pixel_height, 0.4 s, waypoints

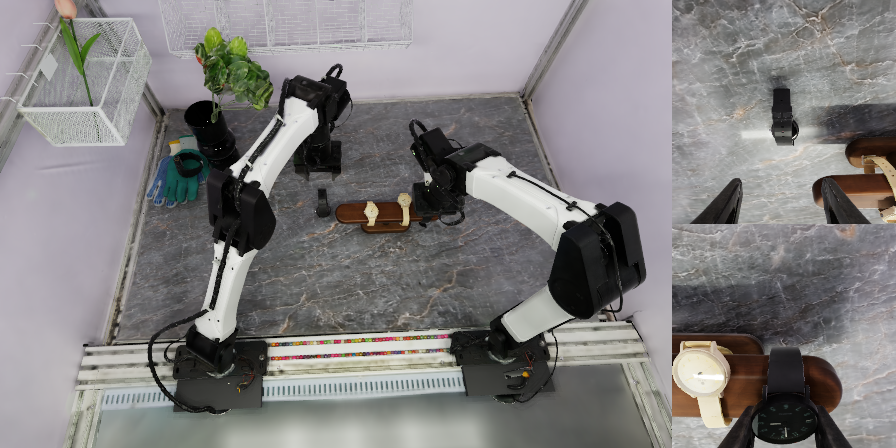R 199 739 420, -1 97 23, 100 0 4, 40. L -53 710 496, 0 100 0, 100 0 -3, 54. Camera 841, -2 89 46, 100 2 0

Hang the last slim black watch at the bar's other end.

R429208103501501499496 L320176131500500500501
